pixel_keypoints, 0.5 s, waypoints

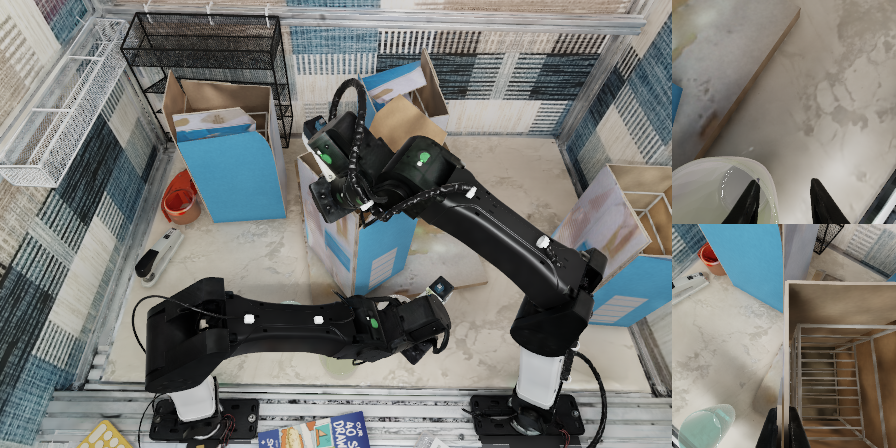R -13 -54 694, -37 -3 93, 82 -47 31, 6. L 159 196 795, 47 11 87, 66 61 -43, 35. Camera 861, -2 -56 -83

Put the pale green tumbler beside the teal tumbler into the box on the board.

R523449502489459504498452501 L557663512590670510566636513
